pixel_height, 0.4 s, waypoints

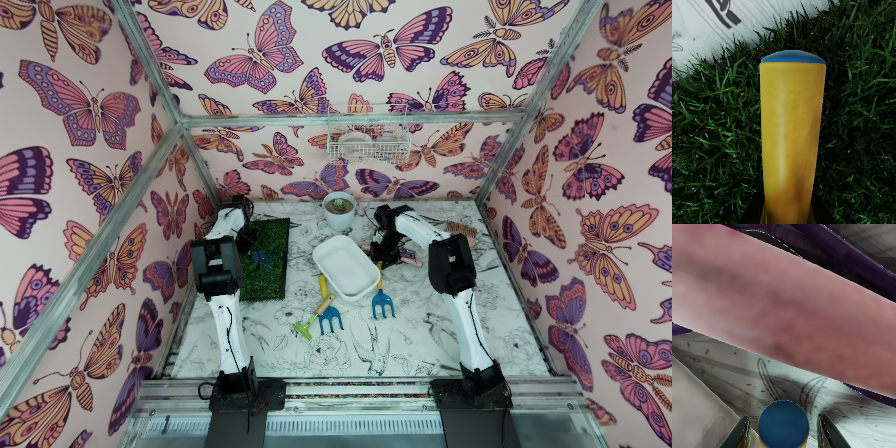R 143 886 525, -25 95 -19, 96 27 4, 36. L -349 863 581, -19 98 7, 34 0 94, 20. Camera 905, -1 77 63, 100 1 0

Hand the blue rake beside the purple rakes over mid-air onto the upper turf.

R378266019500500500464 L245250043500500500521
